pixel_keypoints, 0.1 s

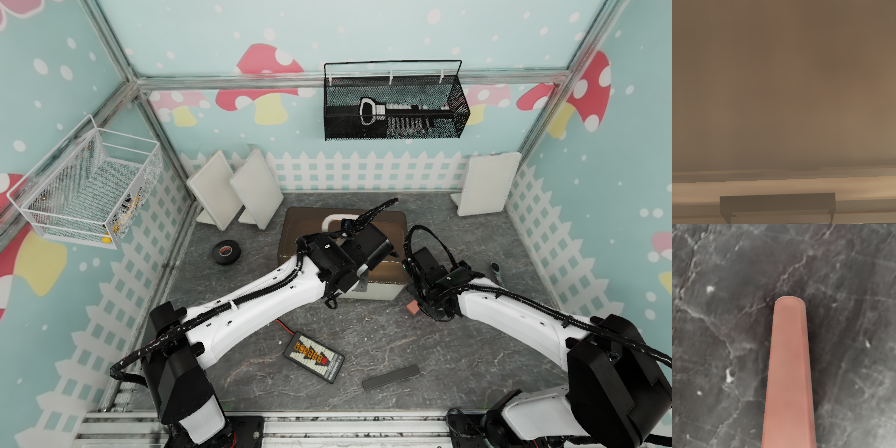R 241 192 788, 16 26 95, 64 71 -30, 55. L 17 115 698, 2 14 99, 99 10 -4, 0. Camera 795, 0 -63 -77

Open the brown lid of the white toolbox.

R597606500579590502602627498 L507556483512552487504550488
